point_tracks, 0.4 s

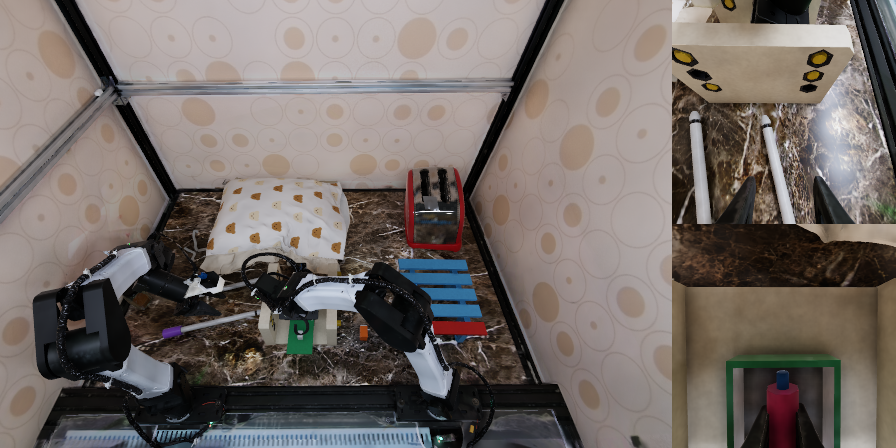R -94 238 892, 2 28 96, 100 0 -2, 19. L -305 208 807, 70 47 53, -2 76 -65, 40. Camera 866, 0 -64 -76
0: (297.1, 306.2, 0.777)
1: (296.3, 307.3, 0.893)
2: (310.0, 307.3, 0.892)
10: (172.5, 287.3, 0.743)
11: (214.9, 315.4, 0.787)
12: (221.1, 293.9, 0.826)

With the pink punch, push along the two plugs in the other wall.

0: (298.1, 299.9, 0.737)
1: (295.1, 302.7, 0.850)
2: (305.2, 301.2, 0.853)
10: (172.6, 287.3, 0.743)
11: (214.9, 315.4, 0.787)
12: (221.1, 293.9, 0.826)
